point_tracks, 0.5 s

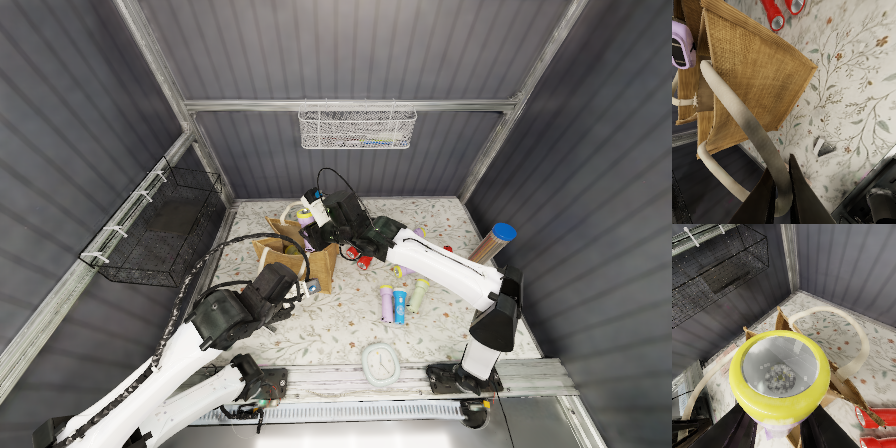R -80 17 631, -71 -2 71, 64 -43 63, 35. L -143 182 599, 7 7 100, 31 95 -9, 10. Camera 796, 0 -63 -78
0: (337.9, 231.9, 0.547)
1: (300.7, 234.3, 0.614)
2: (314.6, 225.8, 0.649)
10: (266.2, 304.4, 0.480)
11: (284.6, 296.8, 0.598)
12: (281.4, 286.0, 0.601)

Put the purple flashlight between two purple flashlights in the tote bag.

0: (325.9, 230.8, 0.572)
1: (298.1, 231.8, 0.656)
2: (302.7, 227.8, 0.667)
10: (266.2, 304.4, 0.480)
11: (284.1, 295.0, 0.599)
12: (282.0, 287.8, 0.600)
